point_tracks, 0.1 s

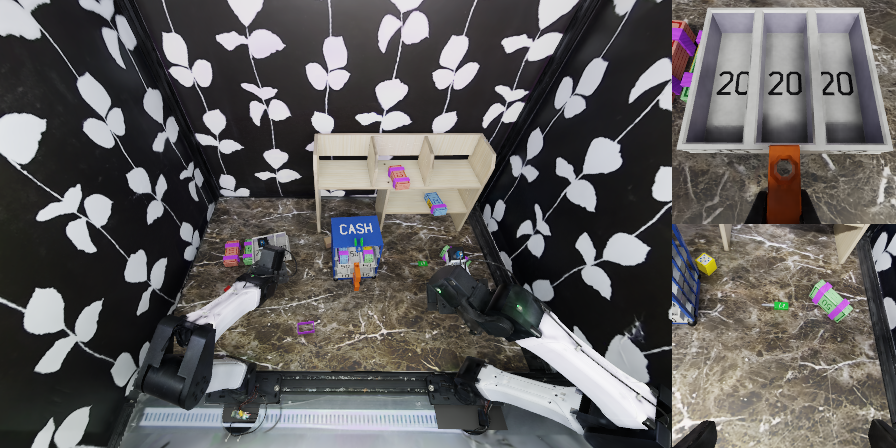R 291 163 696, 13 -5 99, 99 -9 -13, 93. L -212 151 913, -15 -5 99, 97 -19 14, 16. Camera 883, 1 -64 -77
0: (466.7, 304.1, 0.577)
1: (427.4, 289.4, 0.703)
2: (473.9, 286.7, 0.688)
10: (269.0, 277.9, 0.794)
11: (277.7, 268.1, 0.915)
12: (267.0, 270.4, 0.911)

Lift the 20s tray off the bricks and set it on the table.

0: (466.7, 304.1, 0.577)
1: (427.5, 289.3, 0.703)
2: (474.0, 286.7, 0.688)
10: (277.8, 279.9, 0.794)
11: (281.8, 269.4, 0.913)
12: (275.8, 270.9, 0.910)
